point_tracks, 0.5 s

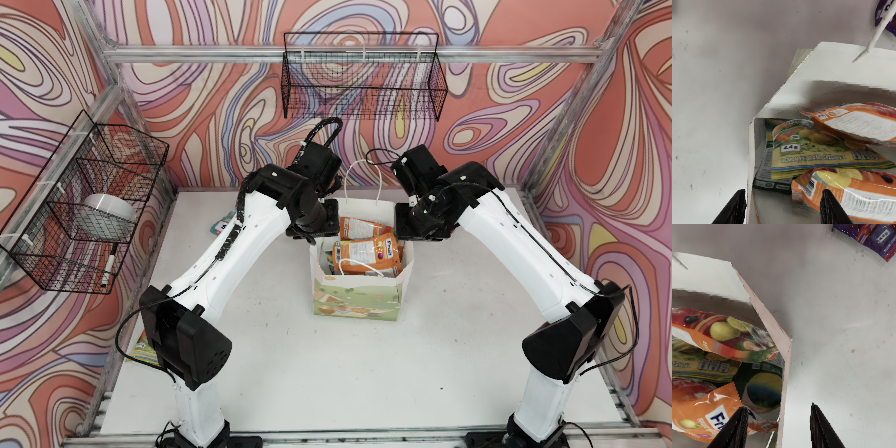R 157 16 785, -6 26 96, 100 5 5, 35. L -31 9 792, 17 24 96, 98 -9 -15, 43. Camera 880, 0 -64 -77
0: (428.5, 215.3, 0.670)
1: (398.4, 231.2, 0.784)
2: (424.7, 232.4, 0.786)
10: (307.4, 212.6, 0.678)
11: (335.9, 226.8, 0.788)
12: (306.3, 229.6, 0.797)

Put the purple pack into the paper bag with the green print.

0: (458.8, 201.9, 0.616)
1: (420.3, 219.0, 0.731)
2: (448.9, 220.5, 0.734)
10: (263.1, 203.7, 0.612)
11: (296.3, 220.3, 0.726)
12: (263.6, 222.3, 0.731)
